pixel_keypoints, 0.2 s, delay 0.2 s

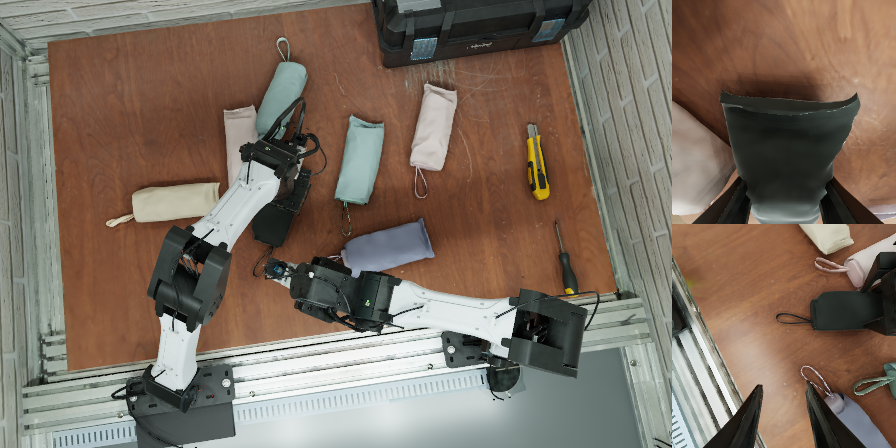R -57 111 1087, -48 -3 87, 37 -92 17, 46. L -109 -55 1201, -2 18 98, 93 36 -5, 55. Camera 1193, 1 -18 -98

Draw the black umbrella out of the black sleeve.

R501603500464613501476567500 L439431465459463469429446468
